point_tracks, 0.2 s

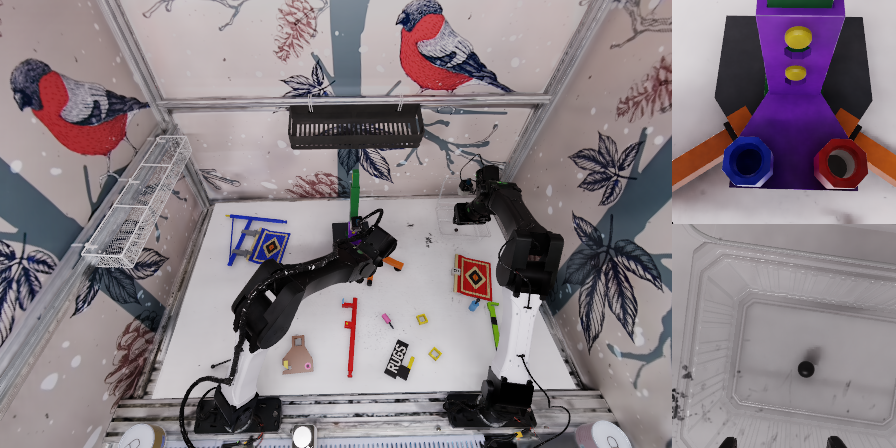R 426 -11 1032, -5 30 95, 100 -4 6, 37. L 59 87 931, -7 -9 99, 100 -7 6, 89. Camera 876, -1 -65 -76
0: (478.7, 208.4, 0.918)
1: (453.0, 221.1, 1.031)
2: (469.4, 220.3, 1.034)
10: (361.3, 260.4, 0.812)
11: (372.9, 251.0, 0.934)
12: (337.7, 253.5, 0.927)

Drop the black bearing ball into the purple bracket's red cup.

0: (480.2, 208.8, 0.924)
1: (456.1, 222.3, 1.037)
2: (472.5, 222.1, 1.037)
10: (361.7, 260.3, 0.813)
11: (373.7, 251.0, 0.935)
12: (338.1, 253.4, 0.929)
